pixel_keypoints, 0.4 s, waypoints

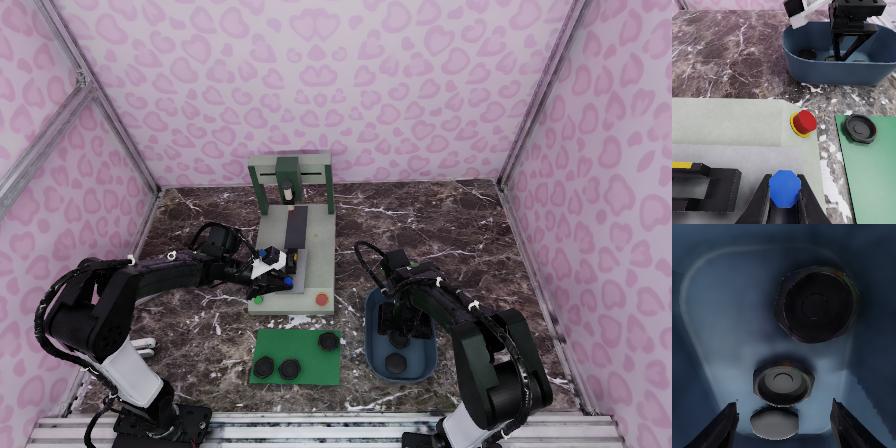R 155 258 880, 3 64 77, 99 6 -10, 64. L -121 145 916, 89 28 36, 1 78 -63, 19. Camera 898, -3 -62 -78

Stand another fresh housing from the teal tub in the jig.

R569632523545664520583669519 L403571500450597503452580498
